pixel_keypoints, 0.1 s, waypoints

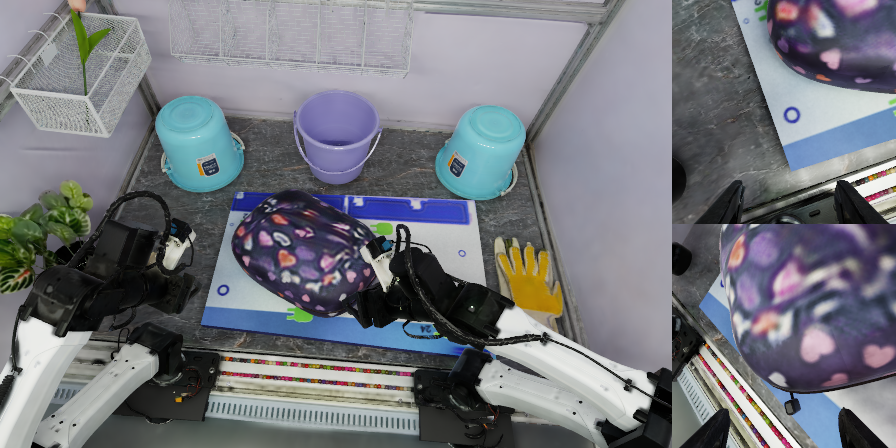R 47 142 752, -65 8 75, 73 -20 65, 69. L -288 108 730, 19 7 98, 91 36 -20, 57. Camera 865, 2 -53 -85

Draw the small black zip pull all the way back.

R561621491509646521537591499 L304593500366598499330573501
